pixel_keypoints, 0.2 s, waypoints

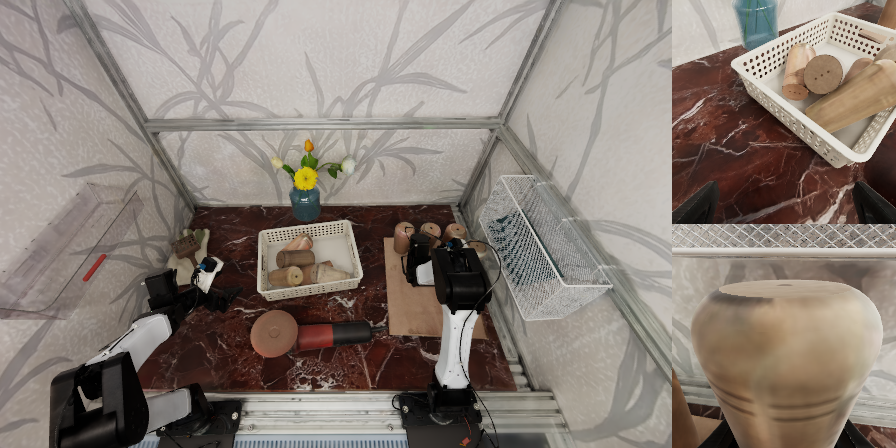R 427 122 914, 99 -6 10, 11 75 -65, 59. L -325 174 840, 53 -23 81, 80 45 -40, 95. Camera 878, -1 -65 -76

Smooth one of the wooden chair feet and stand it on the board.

R594560498626548485631563513 L355613500406601500381571500
